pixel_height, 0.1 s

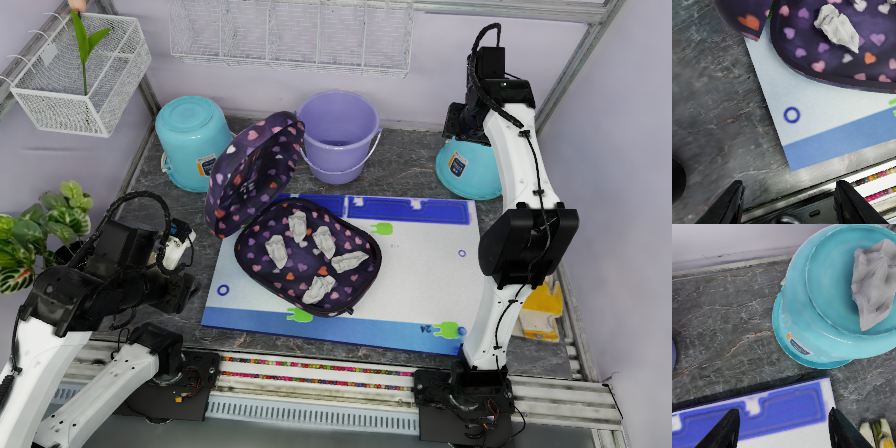R 301 618 631, 15 83 53, 97 -1 -25, 57. L -271 683 297, 21 86 46, 91 0 -41, 57. Camera 865, 2 85 53, 100 -2 0

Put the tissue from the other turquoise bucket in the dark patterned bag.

R475126245501501499501 L182281182500500500501
